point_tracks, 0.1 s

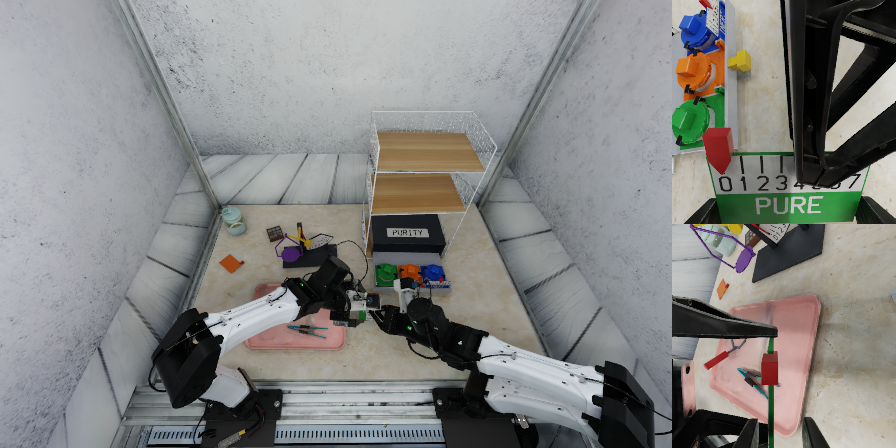R 112 243 779, -65 -9 75, 70 32 64, 26. L 70 233 802, 67 34 66, -11 92 -37, 75. Camera 890, 0 -66 -75
0: (413.5, 327.4, 0.689)
1: (371.1, 310.7, 0.765)
2: (381.2, 312.6, 0.794)
10: (332.0, 298.6, 0.723)
11: (359.3, 323.4, 0.785)
12: (362.0, 288.9, 0.820)

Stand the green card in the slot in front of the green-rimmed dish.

0: (411.2, 324.8, 0.693)
1: (369.0, 307.9, 0.767)
2: (378.9, 310.0, 0.797)
10: (332.1, 298.6, 0.723)
11: (359.4, 322.2, 0.786)
12: (361.9, 290.0, 0.819)
